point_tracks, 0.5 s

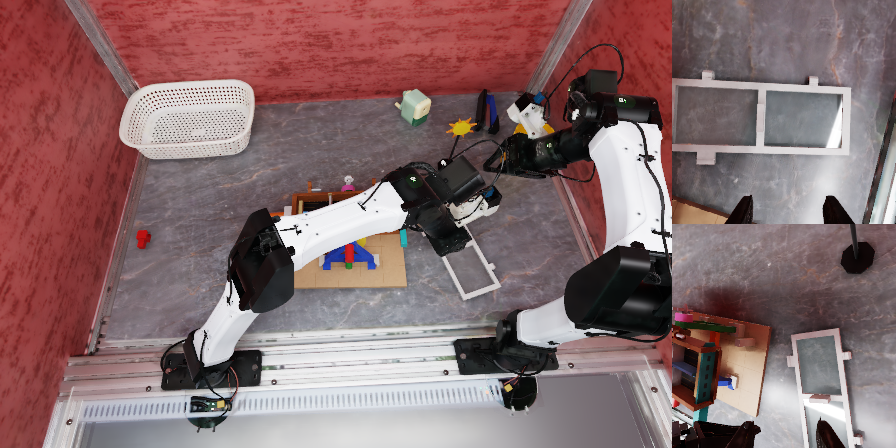R 311 -110 734, -44 12 89, 90 6 44, 32. L 237 30 767, 52 33 79, 33 77 -54, 40. Camera 831, -2 -49 -87
0: (556.0, 149.3, 0.627)
1: (486.9, 165.5, 0.722)
2: (506.1, 169.0, 0.745)
10: (434.5, 218.7, 0.672)
11: (460.3, 250.7, 0.751)
12: (445.6, 227.3, 0.783)

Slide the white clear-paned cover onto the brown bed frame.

0: (556.9, 148.3, 0.624)
1: (487.3, 164.1, 0.720)
2: (506.8, 167.6, 0.743)
10: (438.6, 223.4, 0.732)
11: (460.0, 250.8, 0.816)
12: (447.5, 227.7, 0.844)
